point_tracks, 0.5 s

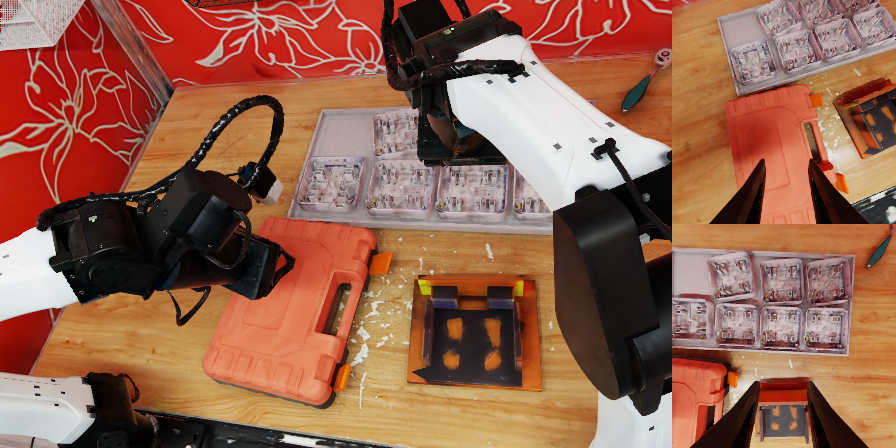R 168 -89 671, 31 18 93, 95 1 -32, 49. L -82 44 692, 49 4 87, 83 30 -48, 44. Camera 705, -26 -56 -79
0: (460.7, 118.5, 0.559)
1: (441.7, 154.5, 0.682)
2: (498.4, 152.5, 0.660)
10: (208.9, 260.2, 0.587)
11: (292.6, 266.4, 0.677)
12: (254.6, 250.3, 0.707)

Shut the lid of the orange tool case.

done
